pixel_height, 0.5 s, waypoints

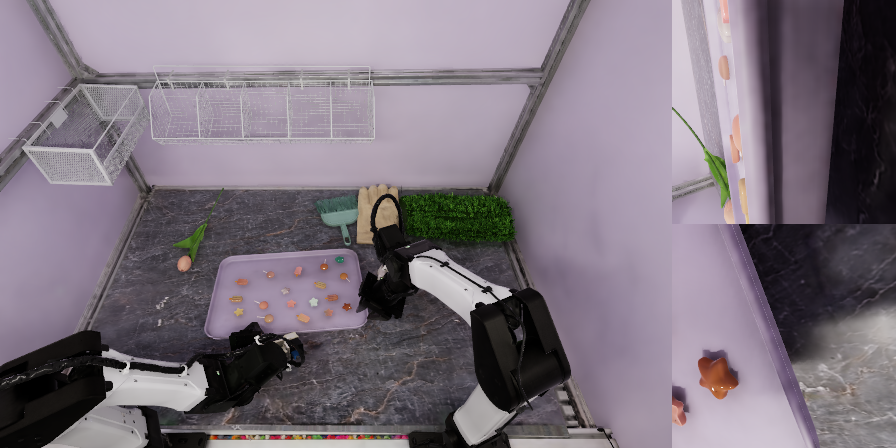R 63 773 382, -42 90 -2, 85 39 -36, 28. L -194 802 351, -6 50 86, 3 87 -50, 12. Camera 857, 0 77 64, 100 1 0

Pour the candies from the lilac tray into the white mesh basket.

R389305126516516505499 L254328061503499499488
